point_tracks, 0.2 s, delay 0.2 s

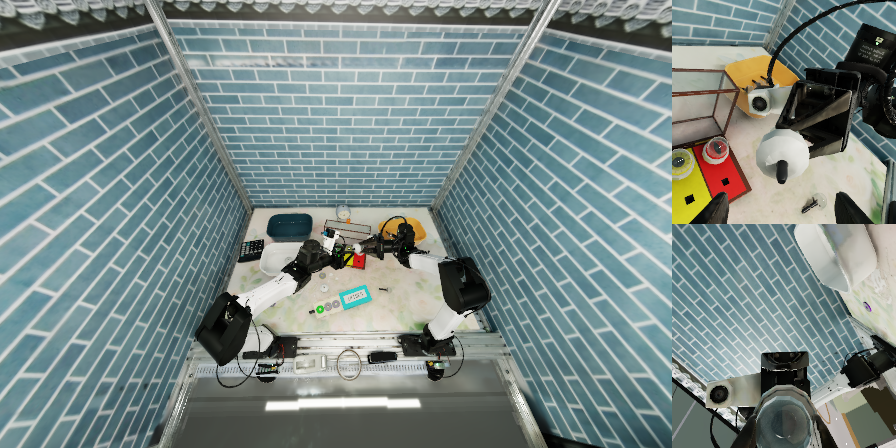R 107 98 818, -100 4 4, 5 96 29, 30. L 44 110 783, 82 -21 52, 56 21 -80, 62. Camera 891, 1 -63 -77
0: (390.0, 246.1, 0.814)
1: (361.3, 241.6, 0.811)
2: (361.5, 252.6, 0.826)
10: (321.1, 260.5, 0.720)
11: (353.2, 254.7, 0.750)
12: (340.9, 248.1, 0.815)

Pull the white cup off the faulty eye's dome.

0: (390.3, 245.8, 0.811)
1: (361.4, 242.5, 0.810)
2: (361.5, 251.1, 0.822)
10: (321.1, 260.5, 0.720)
11: (353.3, 254.8, 0.750)
12: (340.8, 248.0, 0.816)
